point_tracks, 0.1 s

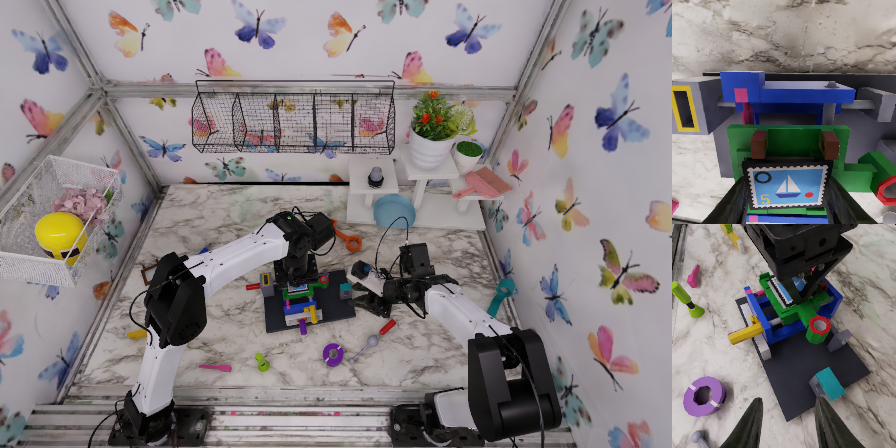R 50 176 829, -79 20 57, 26 -75 61, 37. L -101 152 872, -8 55 83, 98 -13 17, 55. Camera 881, 1 -63 -77
0: (399.9, 291.0, 0.760)
1: (353.5, 305.4, 0.811)
2: (358.6, 285.2, 0.846)
10: (296.0, 261.2, 0.772)
11: (311.3, 279.9, 0.878)
12: (282.6, 284.5, 0.865)

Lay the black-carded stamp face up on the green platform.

10: (303.5, 263.2, 0.789)
11: (317.4, 282.1, 0.894)
12: (290.6, 286.5, 0.882)
